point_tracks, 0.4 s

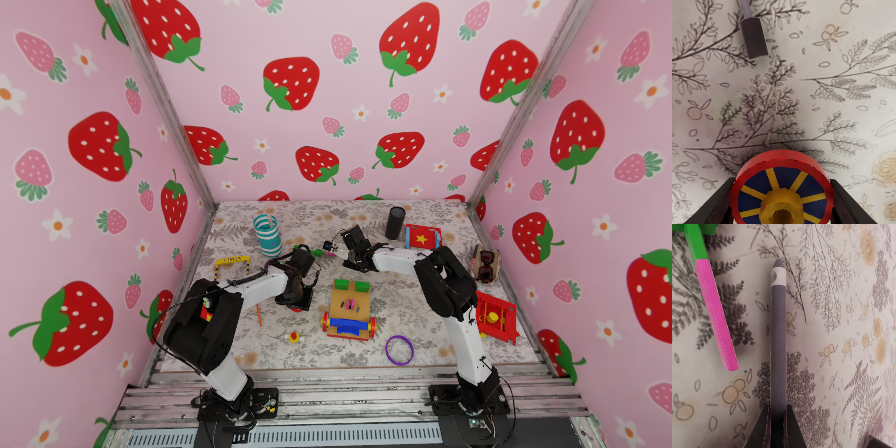R 54 108 1029, -16 1 99, 31 -95 6, 10. L -125 255 893, 3 52 86, 97 18 -14, 59. Camera 863, 1 -67 -74
0: (358.1, 255.8, 0.910)
1: (349.2, 256.3, 1.028)
2: (351.6, 248.8, 1.030)
10: (291.9, 290.8, 0.791)
11: (309.5, 304.7, 0.888)
12: (286.4, 299.4, 0.899)

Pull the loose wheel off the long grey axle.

0: (358.3, 256.5, 0.912)
1: (349.8, 255.8, 1.030)
2: (351.4, 250.7, 1.031)
10: (291.2, 292.7, 0.792)
11: (302.7, 305.1, 0.892)
12: (291.6, 302.6, 0.897)
